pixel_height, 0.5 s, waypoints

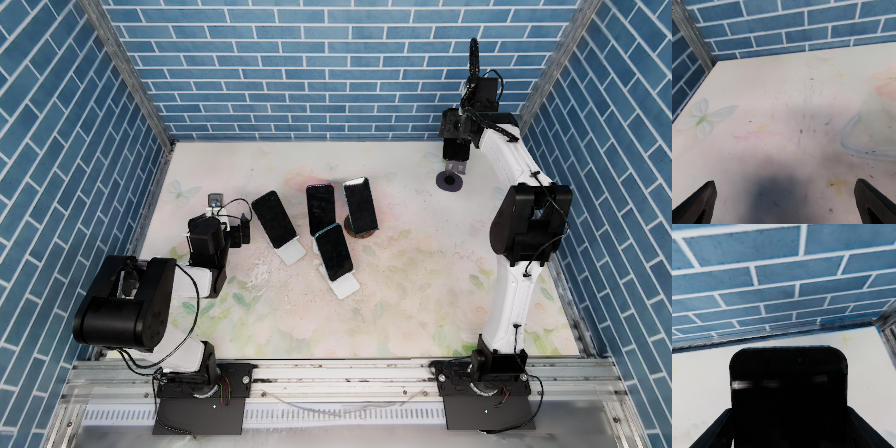R 339 657 747, 10 65 75, 99 -1 -12, 72. L -294 765 514, -13 36 92, 99 14 9, 93. Camera 854, 0 84 54, 100 0 0

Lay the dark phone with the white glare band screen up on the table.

R439150153472487500475 L224218089
